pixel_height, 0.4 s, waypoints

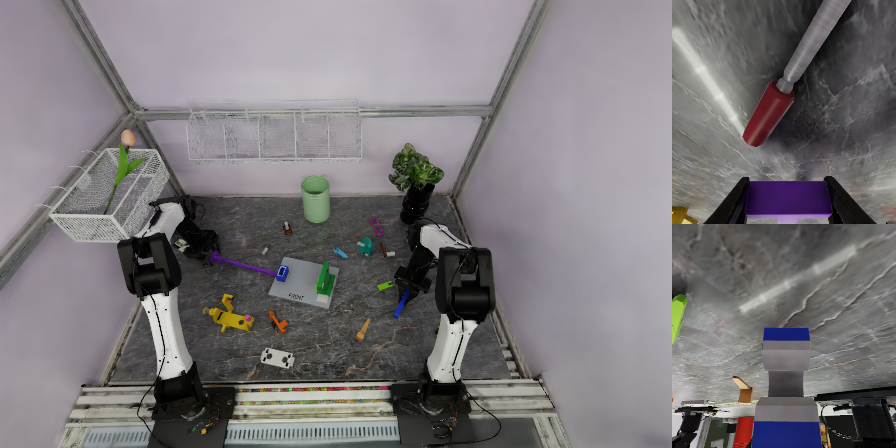R 207 822 372, -25 87 -42, 86 0 -51, 14. L -426 846 542, 24 97 -8, 25 2 97, 50. Camera 878, 0 77 63, 100 0 0

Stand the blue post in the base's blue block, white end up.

R404301062497499500486 L213257033501499500489
